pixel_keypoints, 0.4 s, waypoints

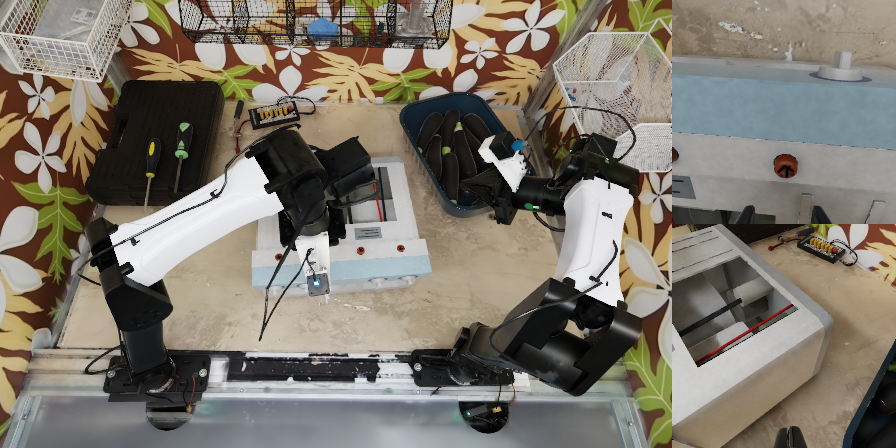R 243 -69 707, -73 -18 66, 55 -73 41, 0. L -32 33 680, 7 42 90, -99 15 1, 27. Camera 834, 1 -48 -88

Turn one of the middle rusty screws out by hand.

R701457500629449500634438500 L480493550469542536497536542
